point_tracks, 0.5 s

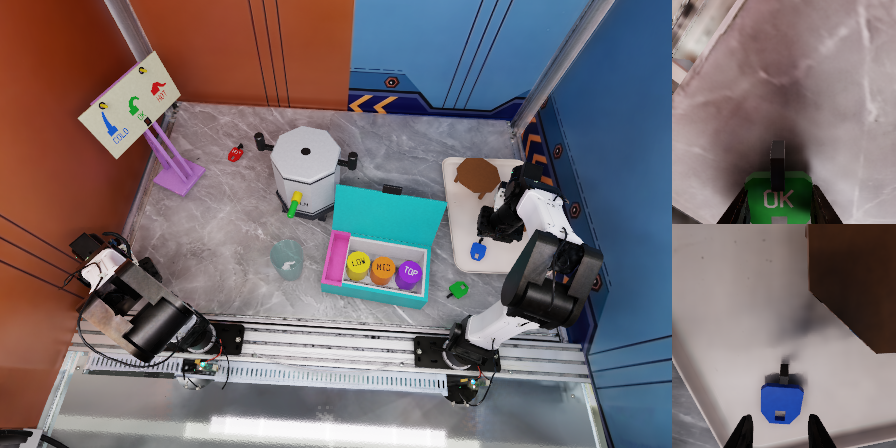R 398 27 945, 2 34 94, 95 28 -12, 32. L -480 155 921, -13 31 94, 80 -53 29, 37. Camera 913, 2 -46 -89
0: (507.8, 217.9, 0.832)
1: (478.3, 231.3, 0.948)
2: (498.2, 237.0, 0.942)
10: (128.4, 276.7, 0.808)
11: (158.2, 278.5, 0.929)
12: (136.8, 291.5, 0.912)

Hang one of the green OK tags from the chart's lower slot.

0: (507.8, 217.8, 0.832)
1: (478.3, 231.3, 0.948)
2: (498.1, 236.9, 0.942)
10: (130.4, 246.1, 0.765)
11: (149.2, 245.2, 0.885)
12: (129.4, 259.4, 0.865)
